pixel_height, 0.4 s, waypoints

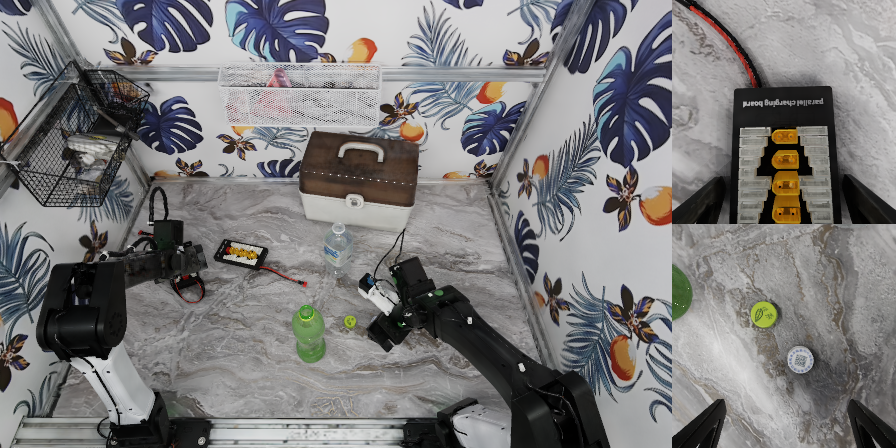R 114 806 353, -31 91 26, 66 1 75, 91. L -420 867 546, -22 83 51, 93 2 38, 86. Camera 885, 0 78 62, 100 0 0

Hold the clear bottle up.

R385322079500500500501 L178258061500500500501
